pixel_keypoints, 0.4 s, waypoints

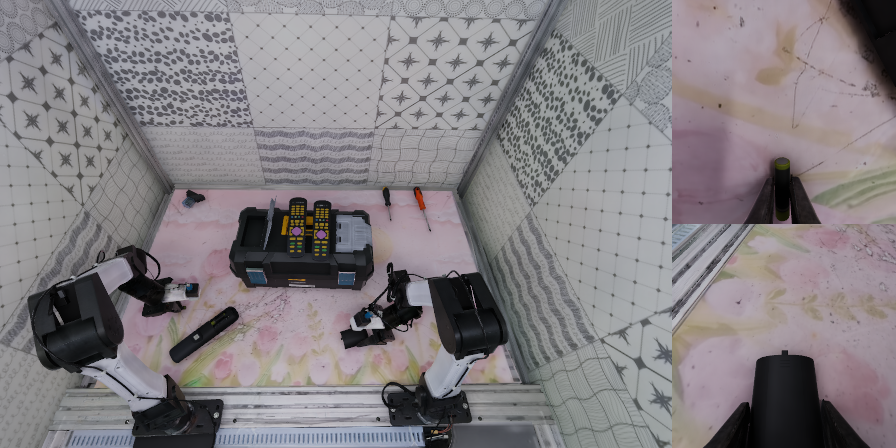R 62 313 870, -78 53 33, -29 -77 57, 50. L -470 245 904, 20 56 80, 13 79 -59, 9. Camera 896, 2 -60 -80

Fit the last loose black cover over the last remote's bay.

R557637500525677507519652494 L315601431347625448347615442
